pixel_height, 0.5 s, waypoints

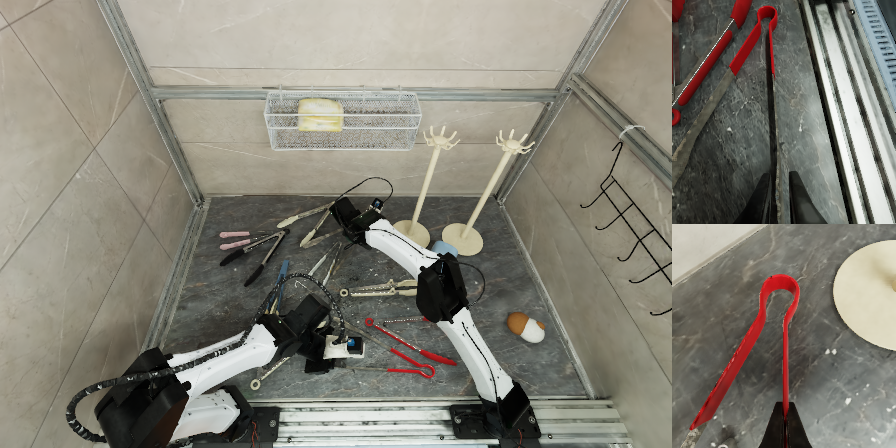R 106 821 640, 23 76 60, 85 14 -51, 3. L 26 814 238, 64 76 -8, -12 0 -99, 14. Camera 886, 1 77 64, 100 -1 0

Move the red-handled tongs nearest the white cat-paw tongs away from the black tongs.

R365228094504500504497 L342361072500500500501
